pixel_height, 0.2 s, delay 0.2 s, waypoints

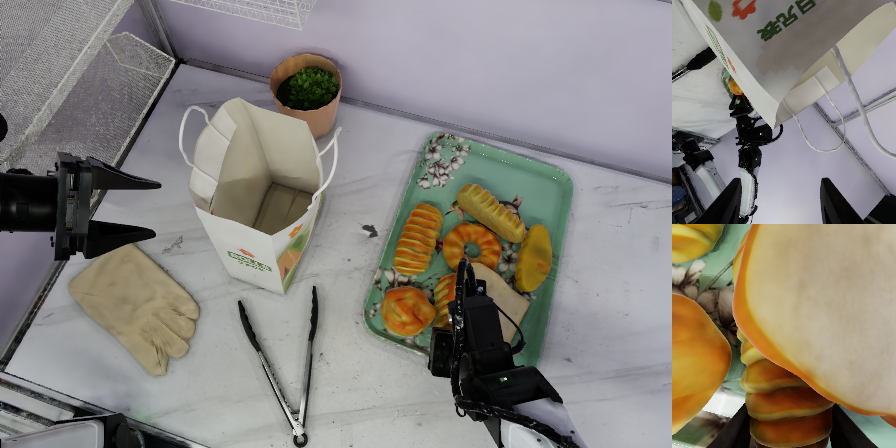R 200 761 115, 5 91 40, 99 0 -11, 53. L -216 465 218, 82 54 20, 20 -58 79, 49. Camera 789, 0 92 40, 100 0 0

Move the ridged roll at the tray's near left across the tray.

R457346039489500501496 L146210323500500501501
